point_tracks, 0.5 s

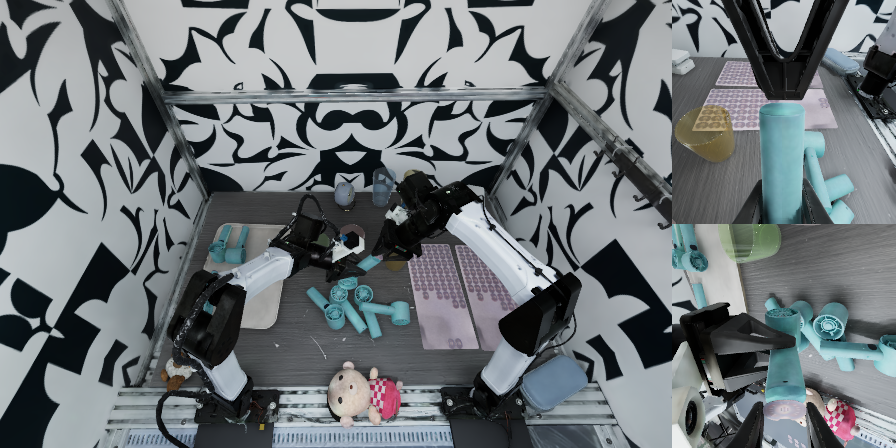R 113 76 761, -54 53 65, 84 40 38, 27. L 68 118 814, 92 28 26, -5 75 -66, 22. Camera 887, 0 -62 -78
0: (415.1, 229.5, 0.683)
1: (373.5, 250.8, 0.752)
2: (388.2, 257.7, 0.770)
10: (319.3, 256.6, 0.783)
11: (361.3, 274.8, 0.800)
12: (361.2, 261.5, 0.828)

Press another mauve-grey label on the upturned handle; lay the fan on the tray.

0: (413.7, 229.6, 0.688)
1: (373.6, 251.2, 0.759)
2: (386.2, 257.1, 0.774)
10: (319.3, 256.6, 0.783)
11: (361.3, 273.0, 0.804)
12: (361.2, 263.3, 0.824)
